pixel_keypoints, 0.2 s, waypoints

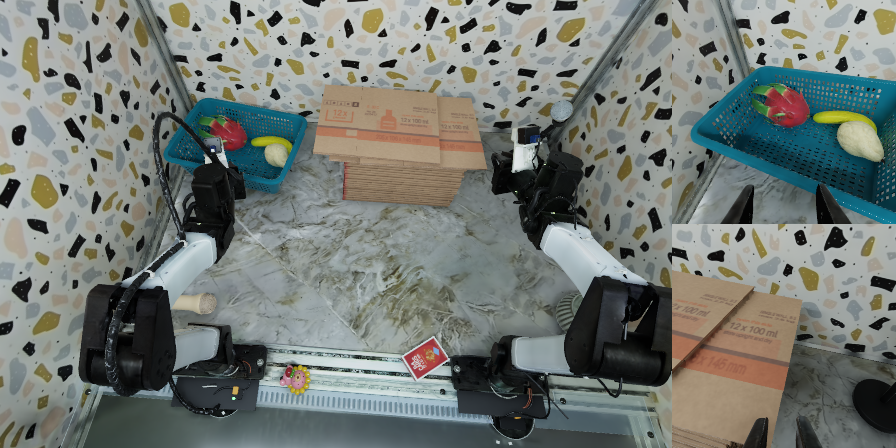R 377 -153 832, -15 -66 73, 98 -17 4, 18. L -267 -132 843, -21 -65 73, 98 -11 19, 34. Camera 859, 1 -52 -86

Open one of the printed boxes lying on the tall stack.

R697417510654389518666384521 L387437488405399496388397503
